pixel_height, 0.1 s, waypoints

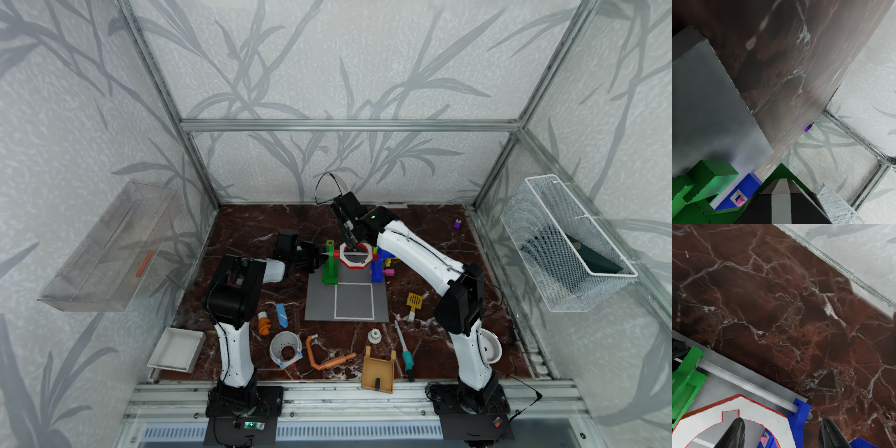R 67 686 546, 2 78 63, 85 -35 40, 43. L -35 833 555, 73 48 48, 2 -73 69, 22. Camera 894, 0 77 64, 100 0 0

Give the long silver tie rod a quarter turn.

R357230209500500500501 L324254054498496502478
